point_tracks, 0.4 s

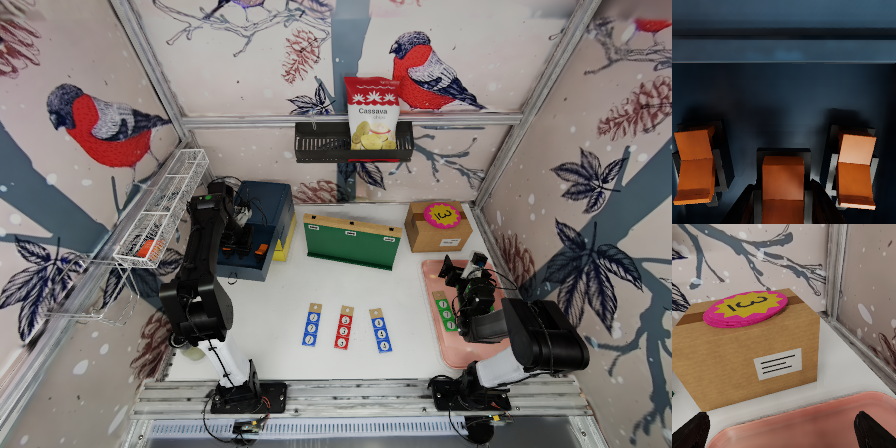R 415 125 899, 20 -65 74, 97 22 -7, 96. L -290 70 854, 4 46 89, 99 9 -10, 33. Camera 899, -1 -64 -77
0: (467.1, 291.9, 0.810)
1: (443.8, 257.8, 0.903)
2: (478.9, 265.7, 0.895)
10: (228.7, 229.3, 0.747)
11: (252.0, 247.0, 0.851)
12: (235.7, 245.4, 0.856)

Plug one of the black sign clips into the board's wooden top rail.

10: (225.0, 209.1, 0.689)
11: (251.0, 217.3, 0.806)
12: (237.1, 216.2, 0.809)
